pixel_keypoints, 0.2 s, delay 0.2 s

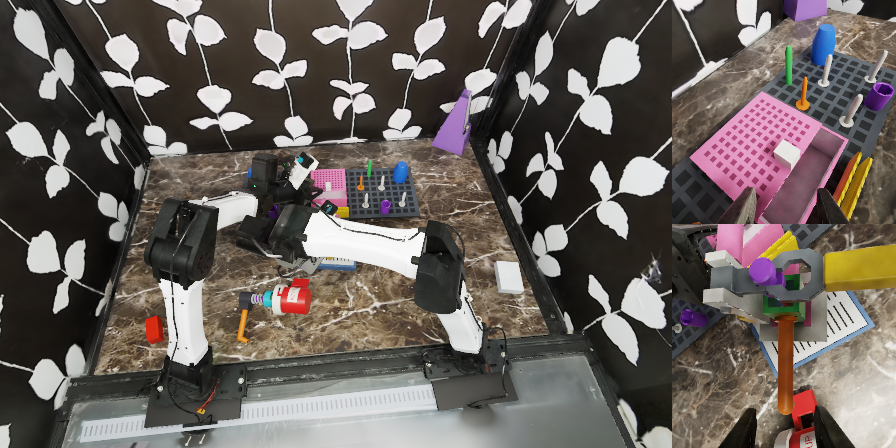R -65 52 815, 9 1 100, 81 58 -8, 36. L -60 -105 998, 71 -18 68, 60 67 -45, 37. Camera 880, -1 -55 -84

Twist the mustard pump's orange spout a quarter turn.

R465539544466525537483543538 L454451522492452522482436518
